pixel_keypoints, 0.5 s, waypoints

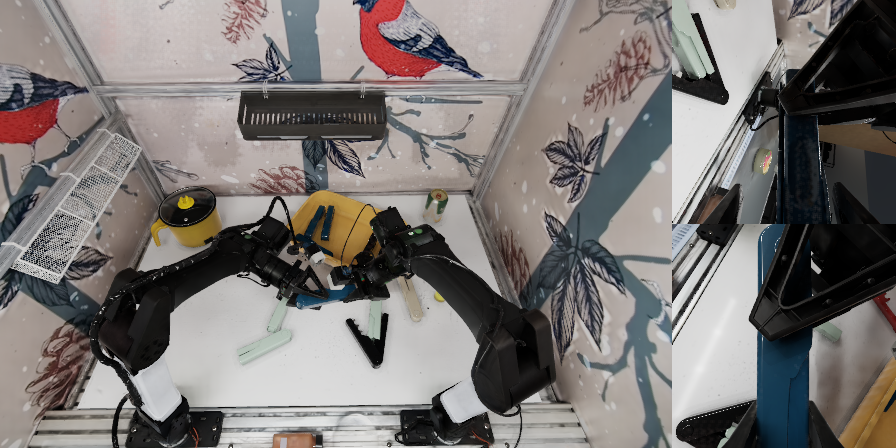R 24 158 759, -68 53 51, -29 -83 48, 28. L -37 170 740, 85 52 -6, 28 -56 -78, 58. Camera 869, 0 -65 -76

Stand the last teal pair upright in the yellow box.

R549566500511610507508594493 L438567495487601513481614485
